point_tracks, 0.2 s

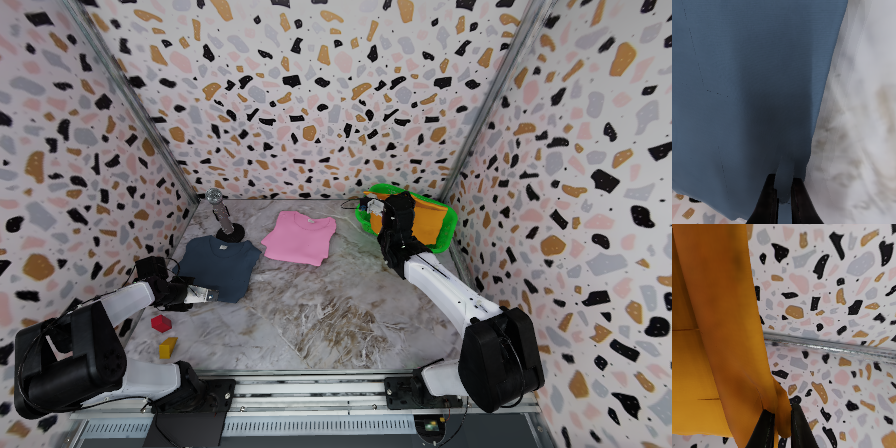R 205 -81 695, 41 -63 66, -5 -74 -67, 9. L -475 234 799, 1 27 96, -6 96 -26, 9. Camera 798, 1 -64 -77
0: (395.9, 222.0, 0.616)
1: (405.0, 200.5, 0.705)
2: (406.4, 192.5, 0.685)
10: (171.8, 293.8, 0.683)
11: (194.8, 297.7, 0.795)
12: (196.7, 288.6, 0.802)

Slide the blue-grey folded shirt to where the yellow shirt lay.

0: (400.6, 212.6, 0.602)
1: (413.2, 188.3, 0.679)
2: (414.9, 182.9, 0.664)
10: (172.8, 296.0, 0.685)
11: (195.6, 299.3, 0.797)
12: (196.9, 293.2, 0.803)
